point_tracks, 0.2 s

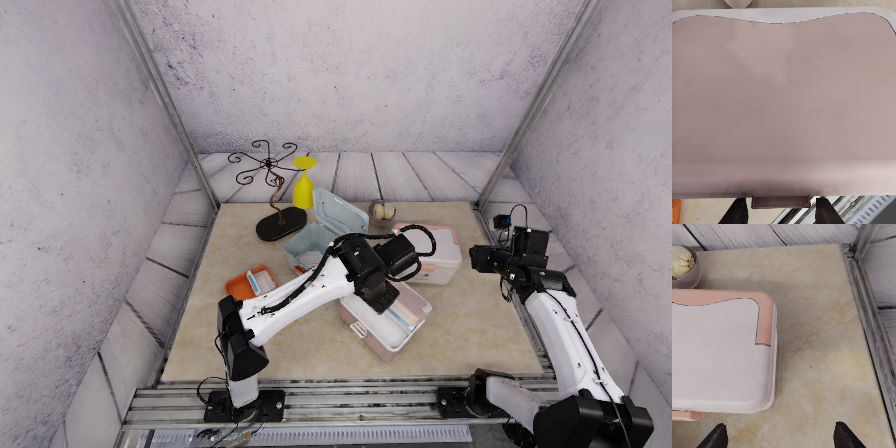R 415 80 797, 3 -15 99, 100 4 -3, 61. L 101 181 701, 21 46 86, 68 57 -47, 36. Camera 900, 1 -65 -76
0: (507.6, 264.8, 0.679)
1: (468.9, 251.6, 0.798)
2: (498.0, 253.0, 0.796)
10: (371.8, 283.3, 0.598)
11: (385.2, 305.1, 0.688)
12: (368.3, 289.4, 0.714)

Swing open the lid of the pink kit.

0: (507.6, 264.9, 0.678)
1: (468.7, 251.6, 0.798)
2: (498.2, 253.0, 0.796)
10: (371.8, 283.4, 0.597)
11: (386.9, 306.8, 0.684)
12: (366.8, 288.5, 0.715)
